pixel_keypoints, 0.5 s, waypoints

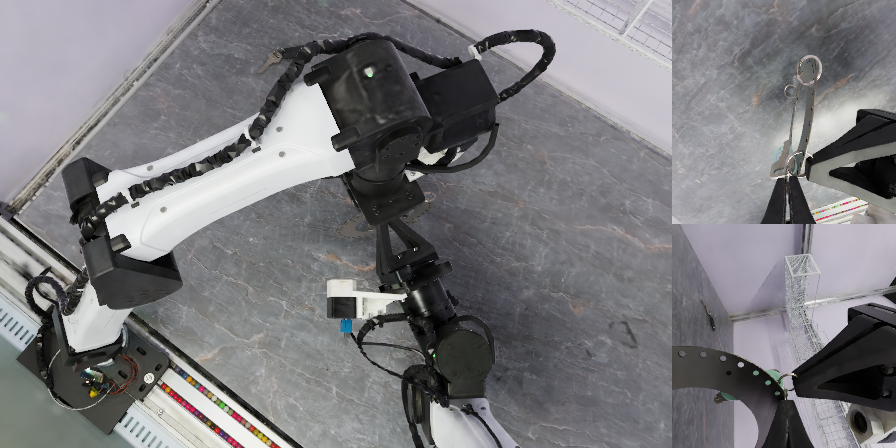R 62 -5 626, -42 -91 8, 20 -17 -96, 2. L 46 -35 606, 5 23 97, 44 87 -23, 1. Camera 769, 0 -27 -96

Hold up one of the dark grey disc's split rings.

R592625502548496499551493506 L538408497541470498535452496
